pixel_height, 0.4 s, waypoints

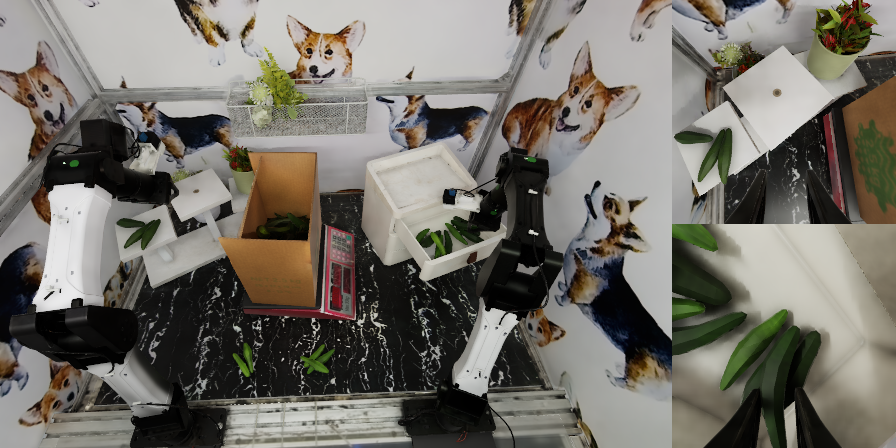R 370 653 554, -11 97 23, 37 -18 91, 29. L -399 505 532, 3 77 63, 100 0 -6, 33. Camera 854, 0 76 65, 100 1 0

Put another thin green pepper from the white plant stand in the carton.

R473226199498501499489 L141219265472503504499
